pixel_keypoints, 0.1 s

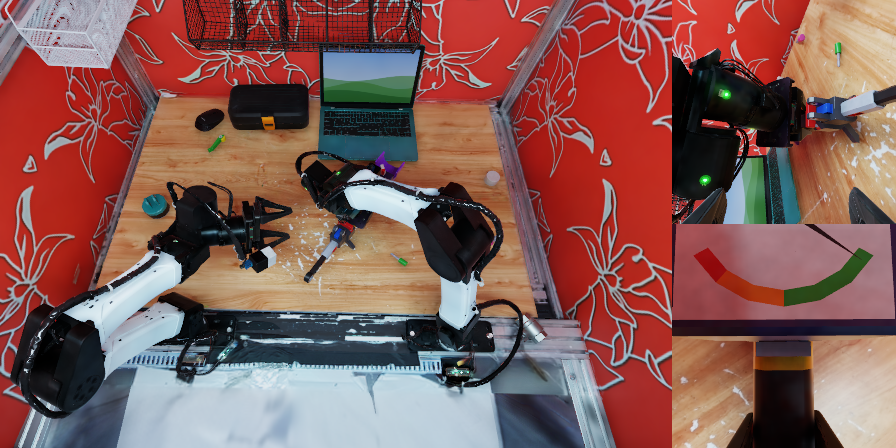R 57 -32 919, 26 9 96, 82 50 -27, 33. L -114 0 787, 94 -10 34, -17 72 67, 77. Camera 869, 1 -46 -89

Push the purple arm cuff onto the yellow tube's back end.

R511469495515470494529482498 L393509500447521497450478503
